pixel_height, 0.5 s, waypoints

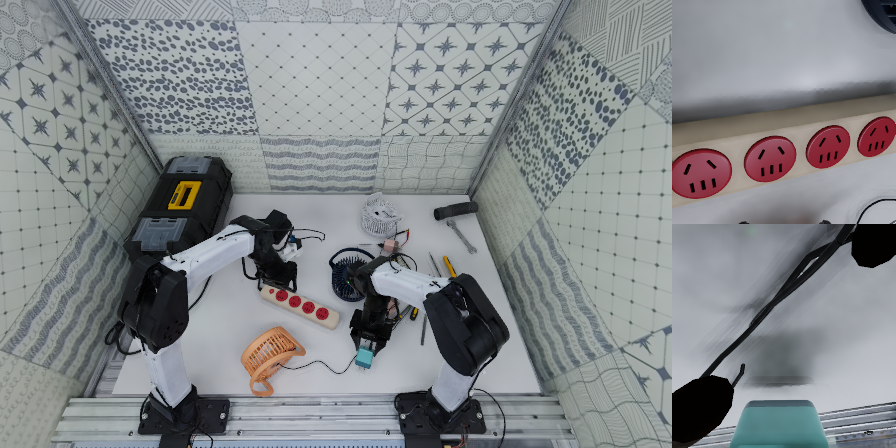R 83 828 245, -12 88 -46, 95 -4 -32, 39. L -128 787 397, 31 94 -14, 86 -34 -37, 29. Camera 884, 0 78 62, 100 0 0

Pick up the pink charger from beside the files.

R366354047493501506461 L289288097500500500501
